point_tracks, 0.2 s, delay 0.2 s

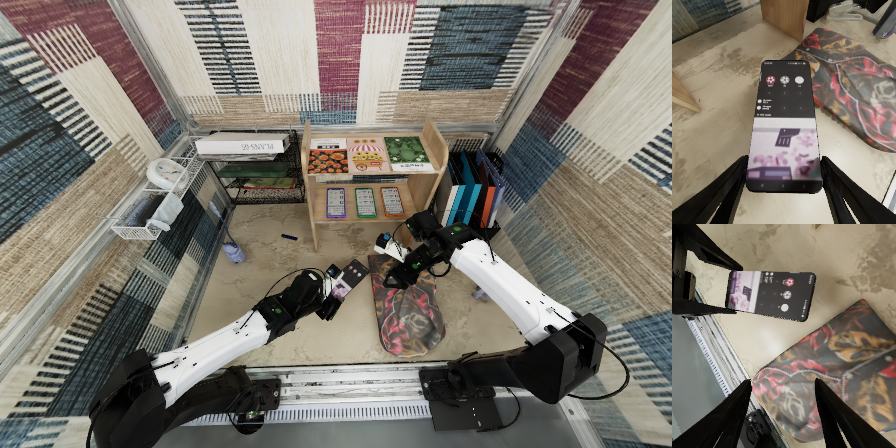R 166 157 659, -48 54 69, 53 -45 72, 64. L -11 217 695, 53 3 84, 70 54 -46, 72. Camera 799, -1 -63 -78
0: (420.5, 259.0, 0.576)
1: (385.7, 285.2, 0.629)
2: (395.6, 267.9, 0.689)
10: (308.3, 302.6, 0.594)
11: (342.9, 302.4, 0.674)
12: (322.8, 282.7, 0.716)

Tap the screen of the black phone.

0: (443.6, 265.6, 0.560)
1: (404.4, 295.1, 0.603)
2: (414.4, 270.6, 0.682)
10: (318.1, 296.6, 0.622)
11: (345.2, 289.7, 0.718)
12: (326.1, 278.0, 0.745)
